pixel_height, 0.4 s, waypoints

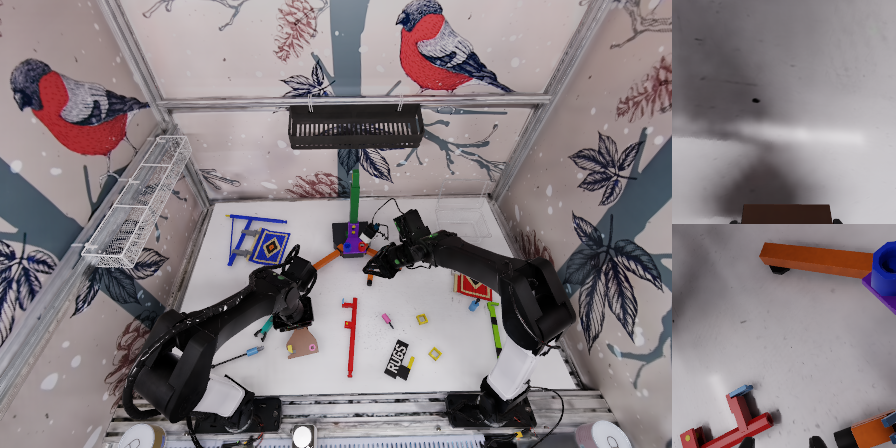R 89 752 472, -70 71 13, 49 33 81, 22. L -106 814 333, 12 99 7, 98 -13 18, 34. Camera 876, -1 76 65, 100 1 0

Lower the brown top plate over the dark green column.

R362273138496515526499 L310300096511492472466
